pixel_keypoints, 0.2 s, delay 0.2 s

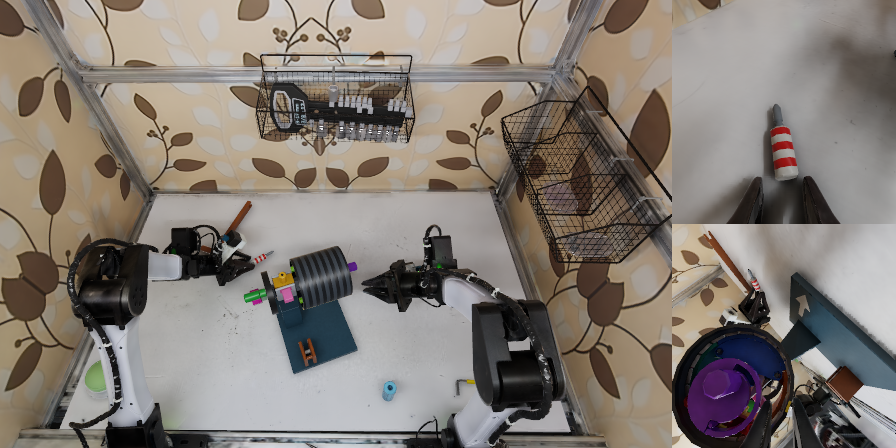R 75 146 879, -88 12 47, 22 96 17, 14. L -246 108 1060, 79 1 62, 45 69 -57, 26. Camera 901, -2 -63 -78

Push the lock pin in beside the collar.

R582590500530585501533601499 L372557504416560507412546502
